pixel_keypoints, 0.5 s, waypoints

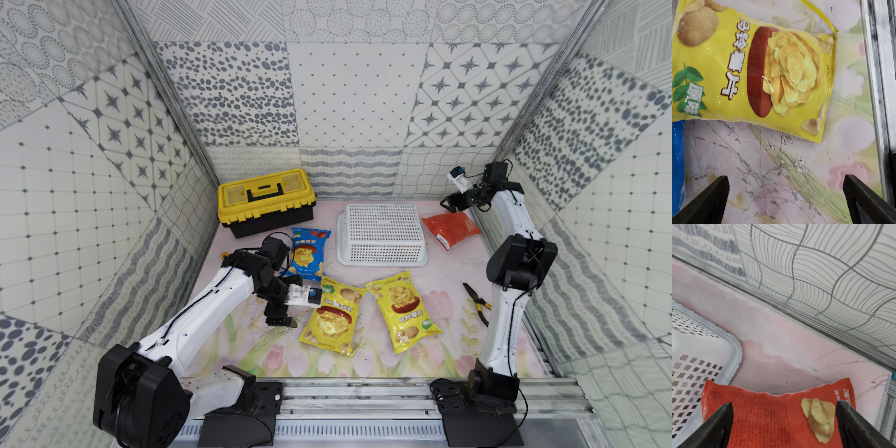R 442 -94 922, -29 -1 96, 87 -42 26, 74. L -109 236 668, 39 63 67, -14 77 -63, 86. Camera 799, 0 -63 -78

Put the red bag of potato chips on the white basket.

R635461522601472520617462519 L437598500456658495466597503
